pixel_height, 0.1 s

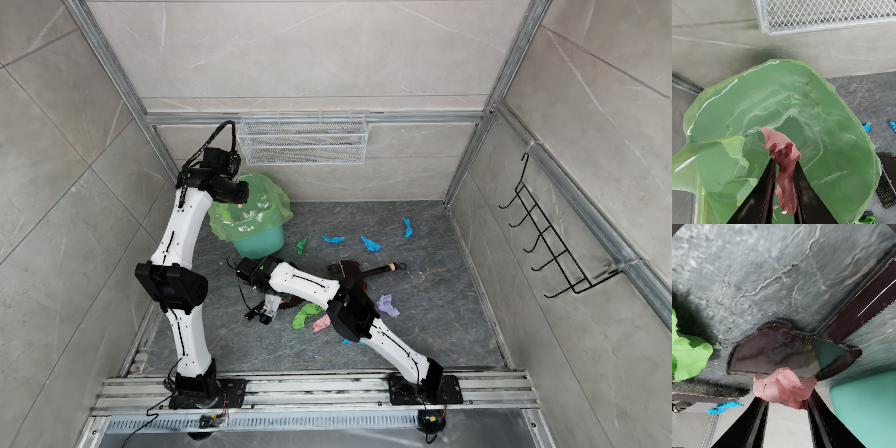R -173 850 418, 8 93 37, -93 -7 37, 35. L -312 617 634, 4 80 60, 100 0 -7, 17. Camera 902, 0 77 64, 100 0 0

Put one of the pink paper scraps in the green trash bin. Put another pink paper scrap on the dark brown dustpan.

R287291038501481490498 L244197267499500499499
